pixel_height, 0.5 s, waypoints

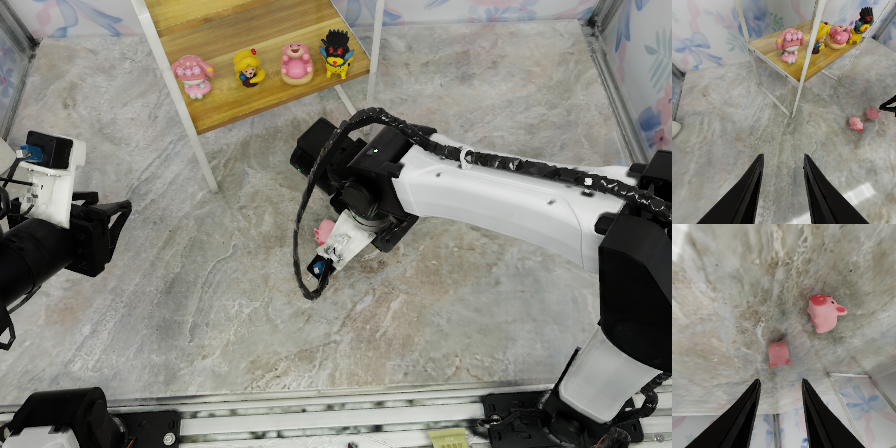R 53 624 321, 8 94 33, -74 -16 65, 42. L -278 505 278, 24 56 79, 96 0 -30, 45. Camera 701, 0 89 45, 100 0 0

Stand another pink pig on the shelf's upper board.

R372225065498486482501 L106205196499501500501
